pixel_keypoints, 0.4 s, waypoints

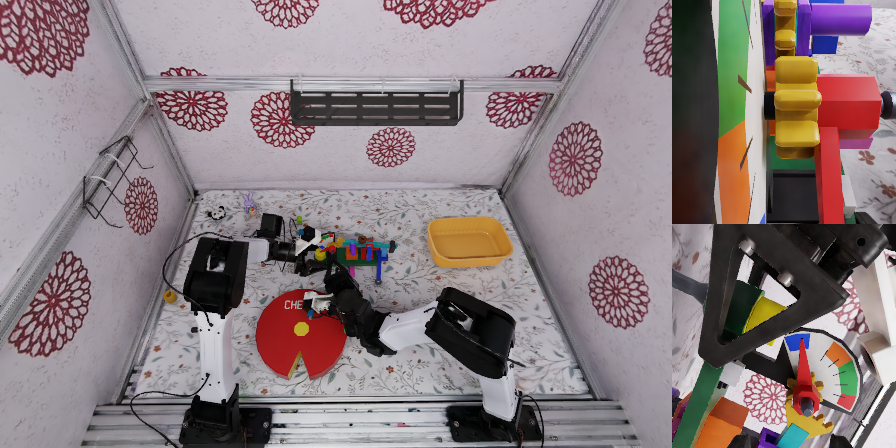R 1 116 890, -25 -65 71, -40 -60 -69, 37. L -30 98 977, 96 15 24, 4 78 -63, 60. Camera 885, 0 -64 -77

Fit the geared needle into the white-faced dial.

R514617492505570495497551486 L450542500490564504490535496
